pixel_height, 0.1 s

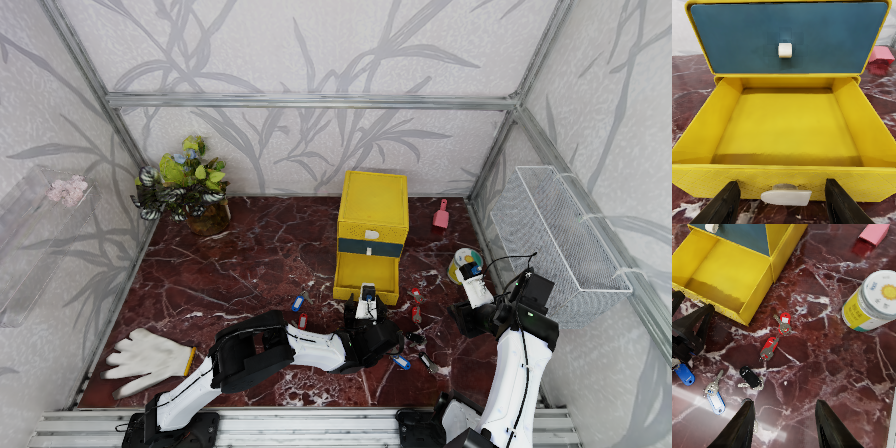R 302 719 333, -22 78 59, 94 1 34, 47. L 92 840 413, 7 30 95, 100 0 -7, 64. Camera 898, 1 78 63, 100 -1 0

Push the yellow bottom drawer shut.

R460308179500500500501 L367287052500503501499
